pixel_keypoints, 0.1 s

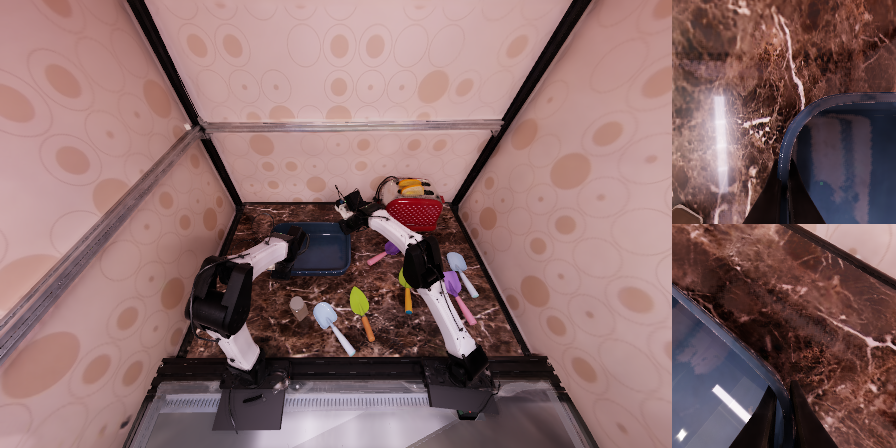R 38 17 941, -34 24 91, 82 -41 41, 12. L -222 186 805, -38 49 79, 3 -84 54, 4. Camera 798, 0 -64 -77

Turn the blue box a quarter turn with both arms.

R518499506504510503506507498 L446560496440574489439579497
